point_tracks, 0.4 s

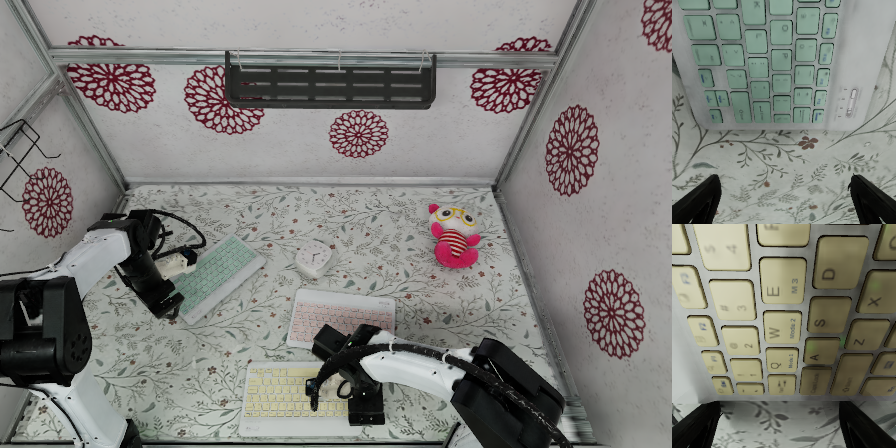R 64 361 826, 10 63 77, 0 -77 63, 82. L -403 179 910, -3 66 75, 76 51 -42, 92. Camera 881, 1 -63 -77
0: (364.1, 378.3, 0.733)
1: (367.7, 424.1, 0.793)
2: (365.4, 372.5, 0.858)
10: (142.6, 272.6, 0.819)
11: (174.8, 316.8, 0.886)
12: (146.8, 288.0, 0.933)

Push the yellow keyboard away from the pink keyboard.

0: (326.0, 376.0, 0.741)
1: (325.4, 421.0, 0.803)
2: (329.0, 370.3, 0.866)
10: (142.5, 272.6, 0.819)
11: (174.8, 316.9, 0.886)
12: (146.7, 287.9, 0.933)
